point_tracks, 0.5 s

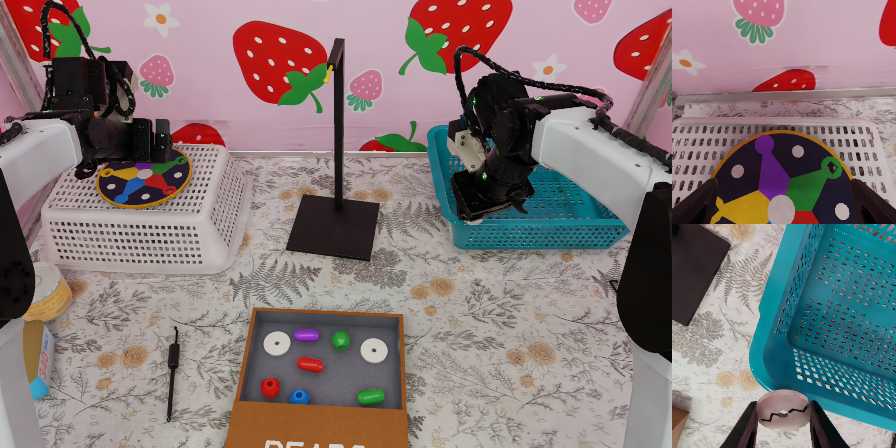R 212 -22 812, -6 38 92, 94 -28 18, 39. L -326 -137 879, 4 -12 99, 100 4 -4, 94. Camera 714, 0 -69 -73
0: (501.9, 172.6, 0.701)
1: (457.0, 214.8, 0.806)
2: (491.4, 204.1, 0.817)
10: (105.4, 138.4, 0.760)
11: (173.5, 142.4, 0.877)
12: (105.7, 140.2, 0.881)

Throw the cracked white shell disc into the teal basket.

0: (524.7, 144.7, 0.730)
1: (479.1, 173.6, 0.845)
2: (511.3, 169.6, 0.849)
10: (105.4, 138.3, 0.760)
11: (173.7, 142.2, 0.877)
12: (105.4, 140.0, 0.881)
